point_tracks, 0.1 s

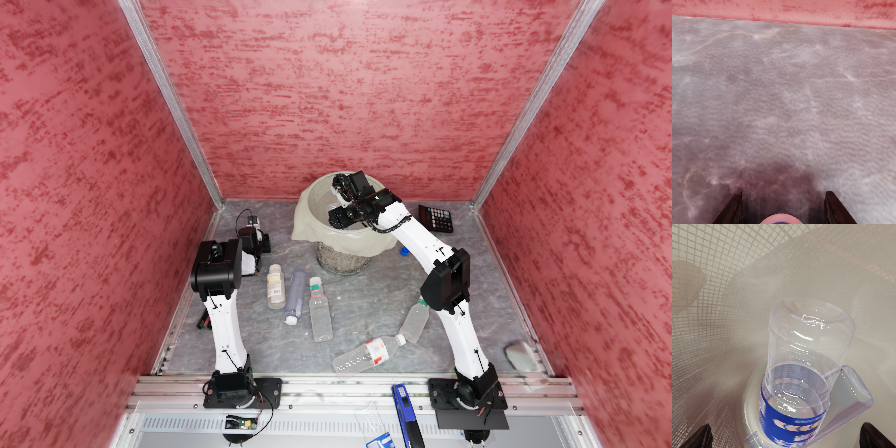R 19 -25 909, -38 12 92, 83 -40 40, 77. L -304 51 1083, -9 -35 93, 99 -7 7, 43. Camera 882, 1 -64 -77
0: (357.8, 210.8, 0.799)
1: (329.5, 222.3, 0.890)
2: (353.1, 211.2, 0.928)
10: (254.4, 250.0, 0.971)
11: (268.0, 236.1, 1.085)
12: (251.9, 237.3, 1.081)

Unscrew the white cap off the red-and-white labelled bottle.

0: (358.2, 210.8, 0.805)
1: (330.3, 222.2, 0.897)
2: (354.0, 211.1, 0.934)
10: (254.6, 249.6, 0.972)
11: (268.6, 235.6, 1.086)
12: (252.5, 236.8, 1.082)
